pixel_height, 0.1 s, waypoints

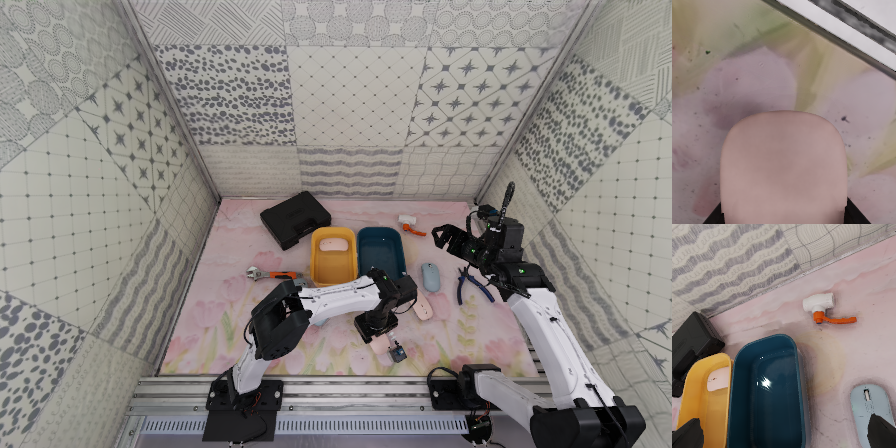R 320 611 450, -22 55 80, 88 47 -8, 93. L 118 813 250, 6 99 -14, -89 -2 -46, 56. Camera 883, 1 78 63, 100 -1 0

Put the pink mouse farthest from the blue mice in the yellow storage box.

R449237273 L364311108503471502495
